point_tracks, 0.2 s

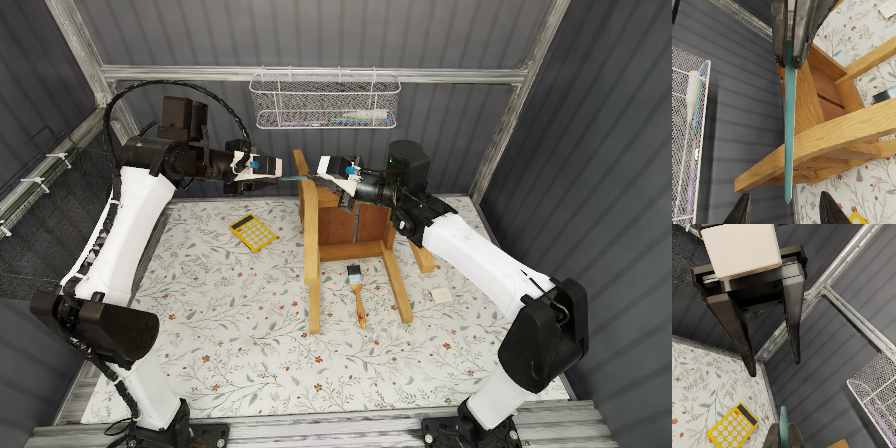R -44 -96 631, -94 -24 23, 26 -96 8, 6. L -134 -107 659, 74 1 68, -7 100 6, 38. Camera 805, 2 -68 -73
0: (372.2, 188.9, 0.604)
1: (312.3, 182.4, 0.630)
2: (315.7, 170.2, 0.632)
10: (214.5, 165.3, 0.578)
11: (271.0, 186.8, 0.661)
12: (272.5, 159.1, 0.658)

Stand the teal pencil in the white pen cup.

0: (396.5, 181.3, 0.577)
1: (333.9, 170.9, 0.604)
2: (337.0, 161.2, 0.606)
10: (200.2, 167.9, 0.565)
11: (259.7, 189.8, 0.648)
12: (261.4, 161.2, 0.644)
